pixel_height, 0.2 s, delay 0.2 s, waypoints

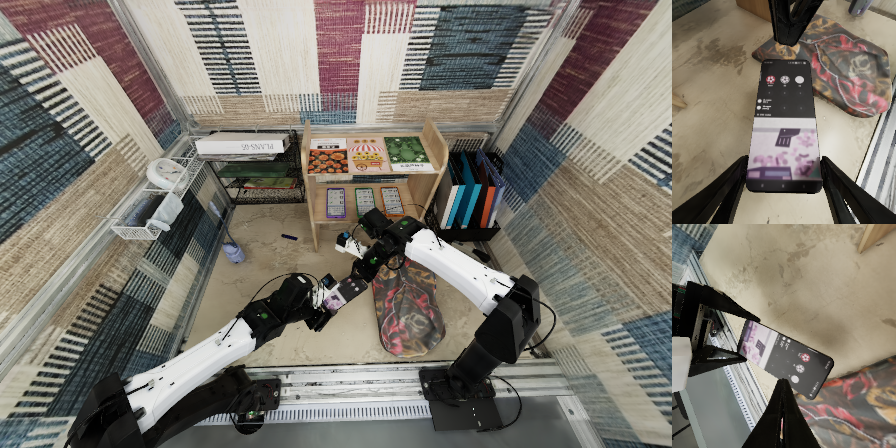R 48 620 296, -51 85 -10, 47 38 80, 0. L -38 676 233, 57 72 39, 59 -3 -81, 72. Camera 799, -1 78 63, 100 1 0

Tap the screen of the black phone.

R352275186502498504500 L328296148507499493485
